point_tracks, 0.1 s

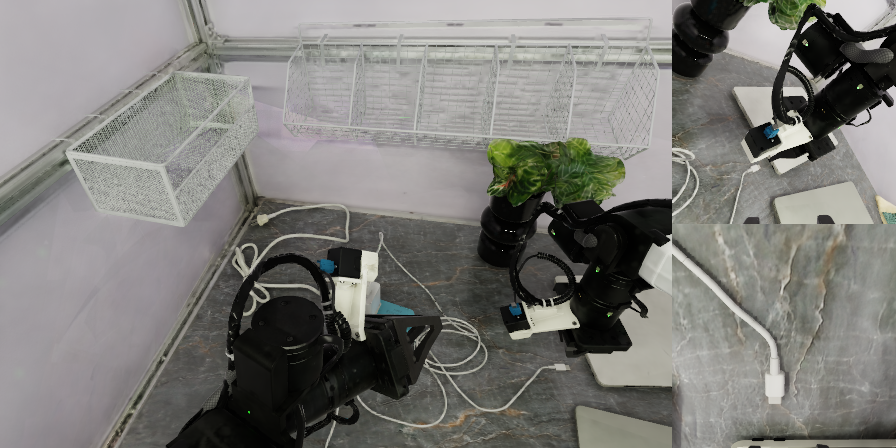R 357 184 609, 8 71 69, 6 -70 71, 24. L 98 115 450, 83 -25 49, 47 -14 -87, 24. Camera 640, -7 -73 -68
0: (600.3, 298.5, 0.525)
1: (575.6, 358.0, 0.593)
2: (565.3, 331.6, 0.624)
10: (334.0, 372.6, 0.391)
11: (436.7, 327.9, 0.430)
12: (410.6, 324.5, 0.469)

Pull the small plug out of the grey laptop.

0: (597.1, 302.3, 0.530)
1: (572.8, 361.1, 0.598)
2: (562.7, 334.5, 0.630)
10: (335.8, 376.7, 0.390)
11: (436.0, 327.7, 0.432)
12: (410.3, 326.2, 0.470)
